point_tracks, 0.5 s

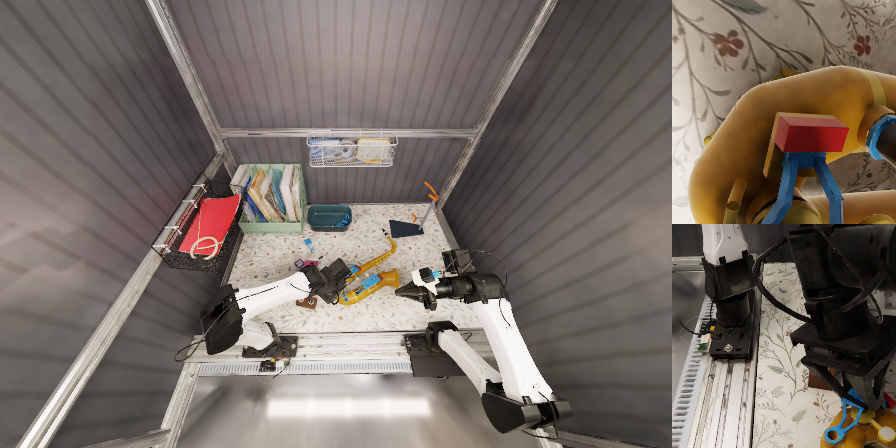R 192 206 602, -96 19 22, 0 -76 65, 0. L 6 258 802, 27 36 89, 64 -76 11, 31. Camera 897, -1 -63 -77
0: (442.8, 287.9, 0.575)
1: (400.5, 295.7, 0.595)
2: (399.2, 289.2, 0.608)
10: (328.5, 285.7, 0.695)
11: (341.6, 283.4, 0.805)
12: (333.4, 293.5, 0.799)

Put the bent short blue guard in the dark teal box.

0: (442.8, 287.9, 0.575)
1: (400.5, 295.7, 0.596)
2: (399.1, 289.2, 0.608)
10: (330.0, 288.3, 0.689)
11: (340.9, 289.0, 0.796)
12: (337.7, 293.0, 0.794)
